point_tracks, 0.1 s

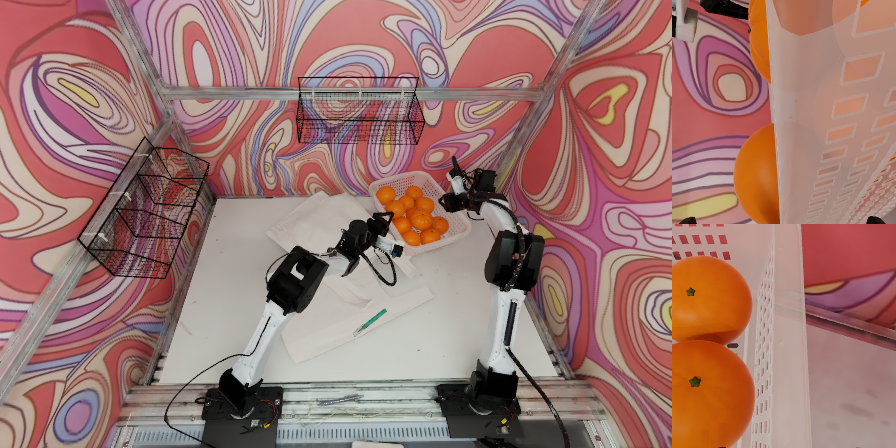R 419 -92 1086, -24 -12 96, 94 -26 20, 51. L 182 -7 1005, 71 -48 51, -9 65 75, 70. Camera 881, 0 -63 -77
0: (469.2, 201.0, 0.970)
1: (439.1, 201.8, 1.079)
2: (455.5, 197.2, 1.093)
10: (365.3, 239.6, 0.944)
11: (385.3, 230.2, 1.039)
12: (391.3, 213.2, 0.971)

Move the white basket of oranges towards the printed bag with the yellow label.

0: (469.7, 200.6, 0.968)
1: (439.6, 201.5, 1.076)
2: (455.8, 196.9, 1.090)
10: (365.3, 239.6, 0.944)
11: (385.3, 230.2, 1.039)
12: (391.3, 213.3, 0.971)
